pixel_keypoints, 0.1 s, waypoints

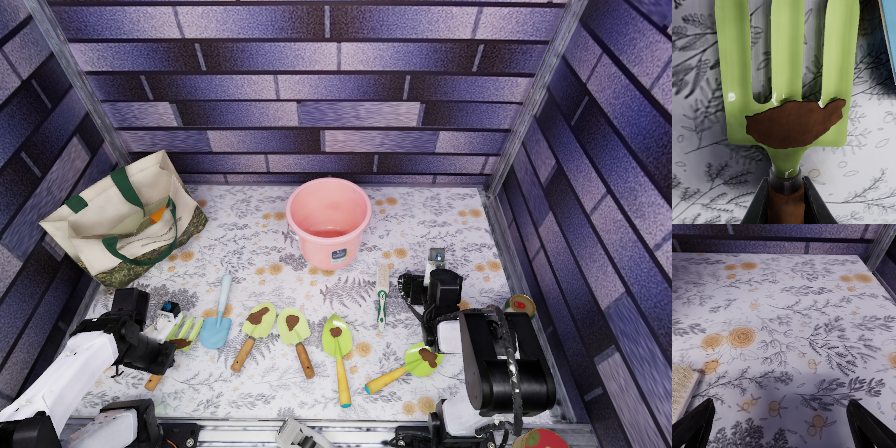R 236 132 956, 9 -38 92, 100 4 -7, 94. L -391 315 855, 5 51 86, 97 18 -17, 23. Camera 881, 0 -64 -77

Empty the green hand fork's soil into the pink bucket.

R599616500 L295674450328694460320690455
